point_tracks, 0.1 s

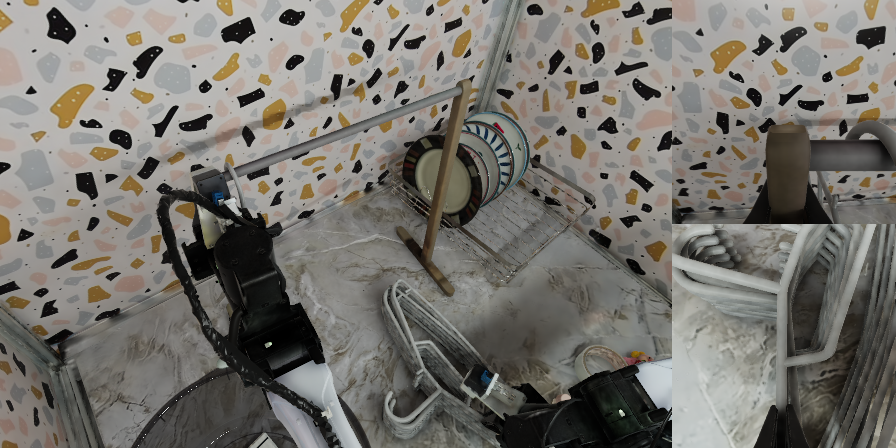R 255 328 750, -39 32 86, 60 -62 50, 6. L -176 -25 610, -50 -66 56, 86 -38 33, 17. Camera 870, 1 -64 -77
0: (546.7, 425.5, 0.646)
1: (486.0, 427.6, 0.743)
2: (492.7, 414.4, 0.756)
10: (240.2, 269.4, 0.543)
11: (219.1, 200.9, 0.616)
12: (193.0, 210.7, 0.603)

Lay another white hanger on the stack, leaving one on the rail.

0: (546.7, 425.5, 0.646)
1: (484.1, 431.3, 0.739)
2: (494.5, 410.8, 0.760)
10: (239.9, 268.9, 0.542)
11: (223.0, 198.3, 0.616)
12: (188.0, 211.3, 0.600)
